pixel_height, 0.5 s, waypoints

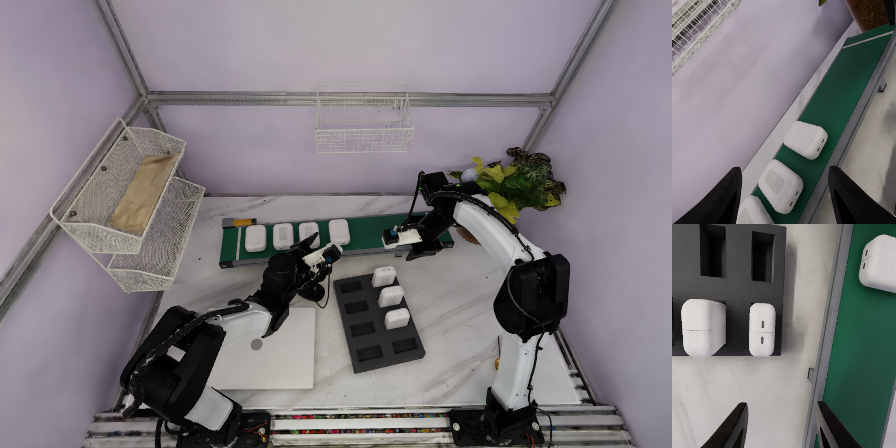R 199 726 514, -36 93 7, -26 -17 95, 48. L -27 700 505, 49 17 85, 59 66 -47, 60. Camera 887, 1 77 64, 100 -1 0

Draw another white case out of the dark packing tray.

R403261127481507491499 L316267222567572536499
